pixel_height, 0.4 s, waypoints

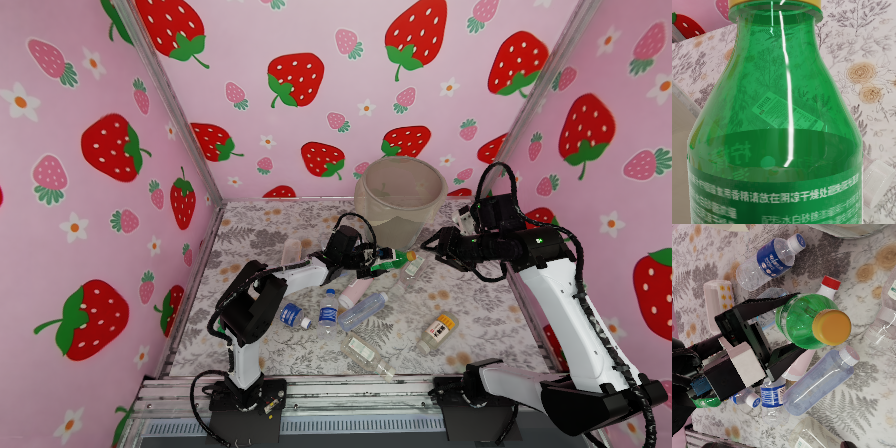R 238 570 381, -52 75 42, 76 62 -17, 56. L 145 740 456, 86 45 23, 7 36 -93, 57. Camera 883, -1 77 64, 100 1 0

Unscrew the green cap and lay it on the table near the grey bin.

R428251307501504505501 L385254187520515483494
